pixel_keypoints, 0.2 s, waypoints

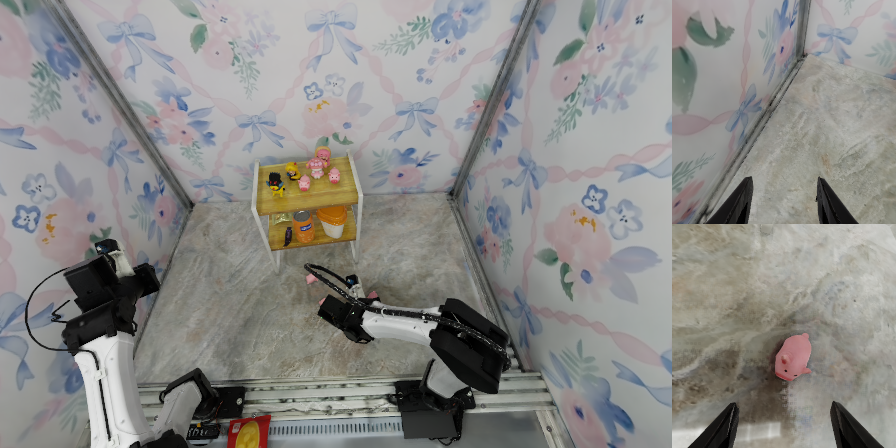R 97 256 858, 26 1 96, 91 -32 -24, 64. L -491 124 703, -34 -21 92, 90 -37 24, 48. Camera 892, -3 -62 -78

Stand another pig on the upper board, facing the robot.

R523653520518618517546624510 L289604500319566498293581501
